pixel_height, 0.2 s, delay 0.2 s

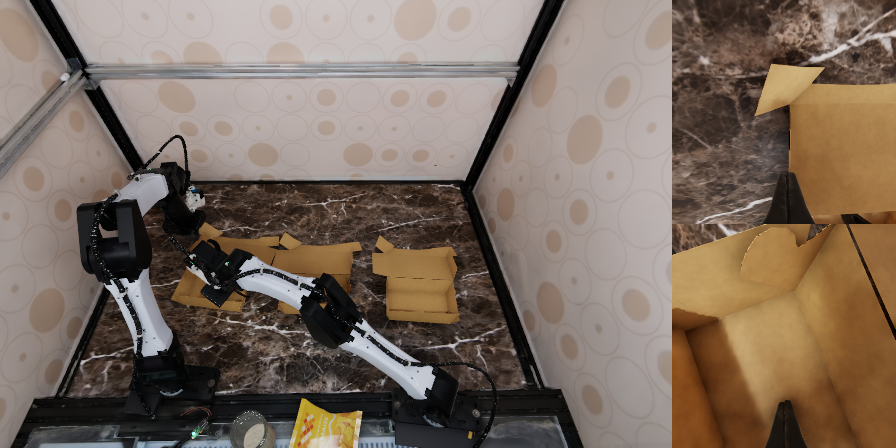R -319 871 453, -42 88 23, 48 0 88, 0. L -402 813 598, 8 100 6, 99 -7 -10, 0. Camera 887, 1 78 62, 100 -1 0

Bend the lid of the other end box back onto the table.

R220293000499500499500 L194242069491500501500
